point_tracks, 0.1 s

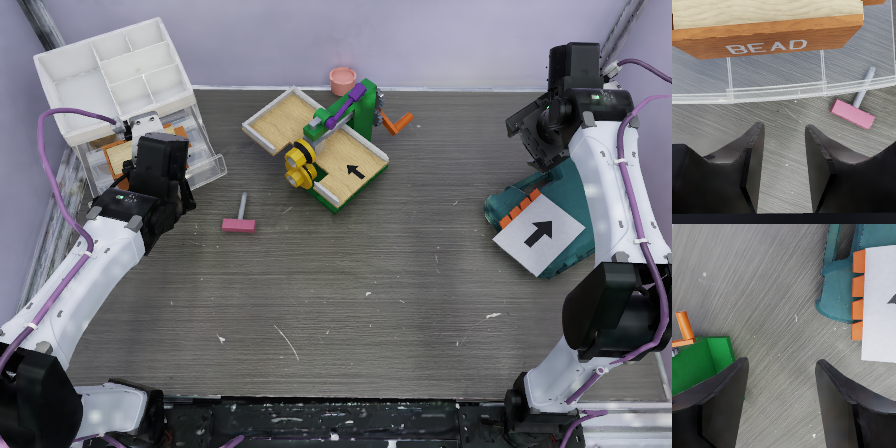R 317 -132 928, 18 -6 98, 56 83 -5, 50. L -284 -46 935, -30 -29 91, 93 -31 21, 31. Camera 980, 0 -49 -87
0: (539.0, 138.0, 0.810)
1: (514.5, 127.4, 0.930)
2: (538.7, 161.6, 0.926)
10: (168.4, 216.7, 0.826)
11: (181.4, 191.9, 0.940)
12: (151.5, 200.9, 0.930)

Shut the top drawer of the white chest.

0: (539.1, 138.0, 0.810)
1: (514.5, 127.5, 0.929)
2: (538.7, 161.7, 0.926)
10: (163.0, 196.9, 0.851)
11: (169.8, 168.2, 0.959)
12: (141.9, 178.8, 0.948)
